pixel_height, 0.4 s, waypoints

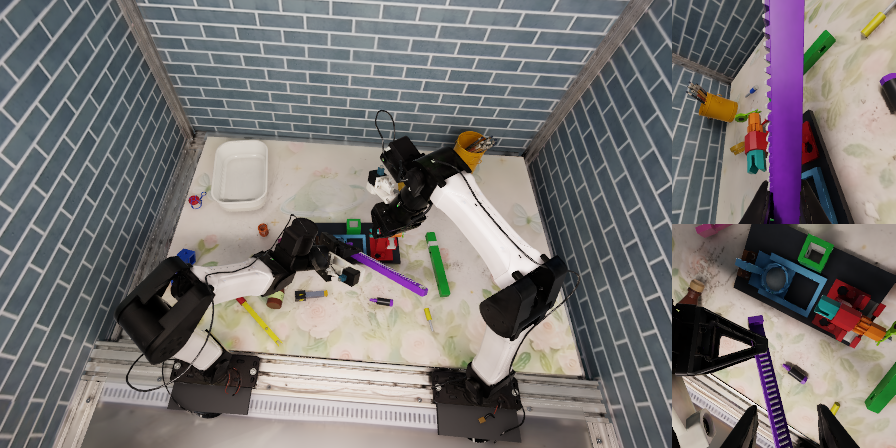R 126 692 391, -26 96 2, 87 23 43, 41. L 65 786 376, 86 43 28, -16 75 -65, 20. Camera 911, 2 86 51, 100 -2 0

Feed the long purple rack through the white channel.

R384231219500500499501 L362240156522512477493
